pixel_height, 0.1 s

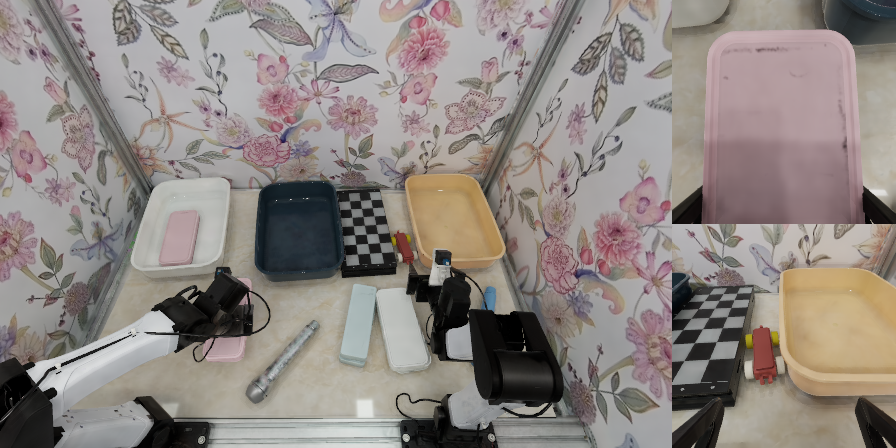R 252 789 512, 0 28 96, 100 -1 1, 94. L -249 800 377, -4 87 48, 100 2 3, 88. Camera 888, 1 77 64, 100 -1 0

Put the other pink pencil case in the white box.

R430269099 L230318090500502498459
